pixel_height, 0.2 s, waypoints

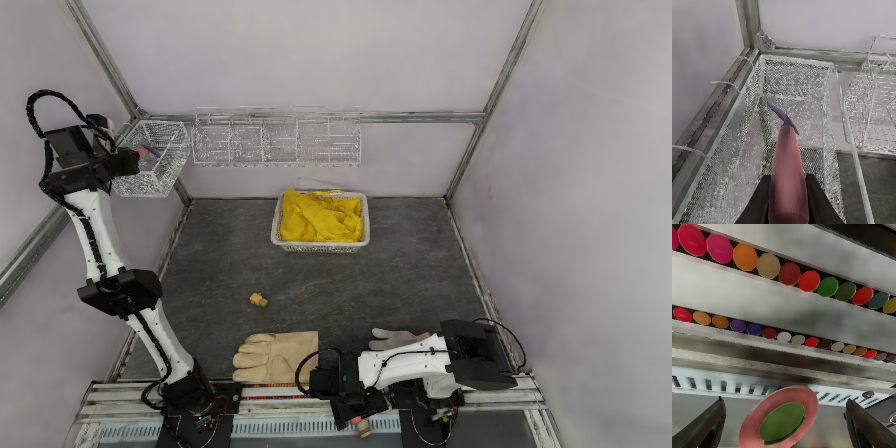R 73 859 65, 13 95 -29, 95 -3 33, 84. L -569 479 630, -13 40 91, 99 -2 15, 24. Camera 879, 1 77 63, 100 -1 0

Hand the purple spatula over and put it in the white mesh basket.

R360417017497499501501 L134158391497501500476
